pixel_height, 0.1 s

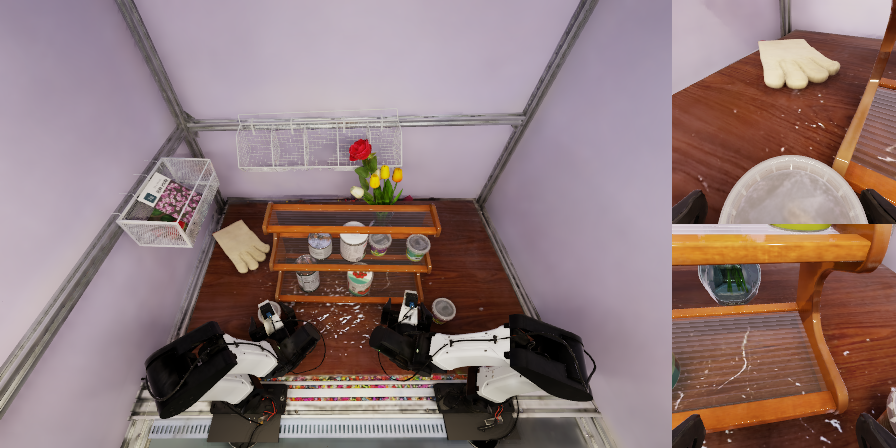R 202 804 355, 18 31 93, 98 -3 -18, 92. L -221 836 343, -49 26 83, 86 3 51, 90. Camera 891, -1 77 64, 100 1 0

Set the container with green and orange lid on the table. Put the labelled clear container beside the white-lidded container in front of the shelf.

R387302088499482504501 L270312076500501498501
